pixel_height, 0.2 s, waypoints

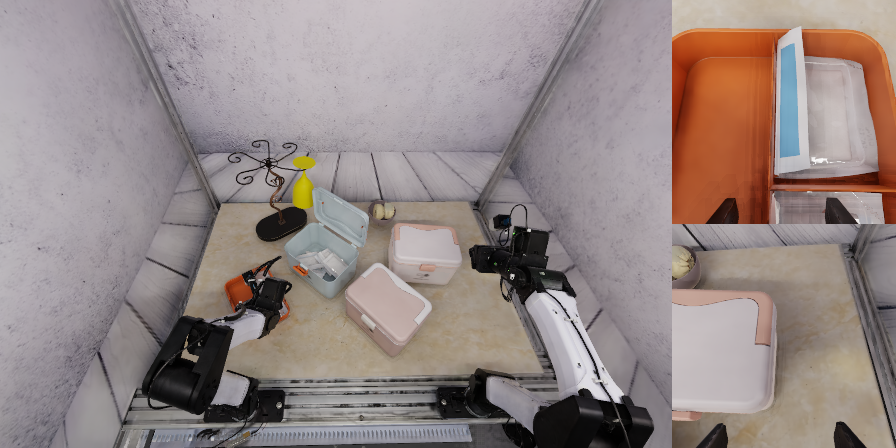R 420 655 457, 4 65 76, 100 0 -5, 61. L -243 865 411, -38 72 59, 84 0 55, 47. Camera 900, 1 76 65, 100 -1 0

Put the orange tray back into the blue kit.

R483252245500500500501 L259303028498500500487
